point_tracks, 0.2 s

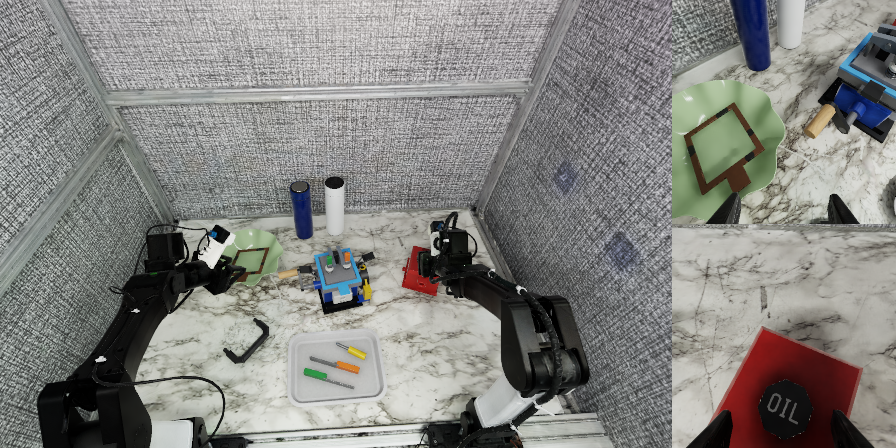R 274 101 954, -7 -8 99, 100 -6 6, 58. L -258 106 822, 50 -6 86, 80 43 -43, 50. Camera 885, -1 -68 -73
0: (446.0, 266.8, 0.835)
1: (416.4, 259.3, 0.952)
2: (442.4, 257.5, 0.957)
10: (192.0, 275.7, 0.718)
11: (243.3, 272.9, 0.807)
12: (225.0, 259.5, 0.837)

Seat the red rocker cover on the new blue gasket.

0: (443.8, 266.9, 0.849)
1: (414.4, 259.0, 0.965)
2: (440.2, 256.8, 0.971)
10: (192.0, 275.7, 0.718)
11: (243.2, 272.9, 0.807)
12: (225.0, 259.6, 0.837)
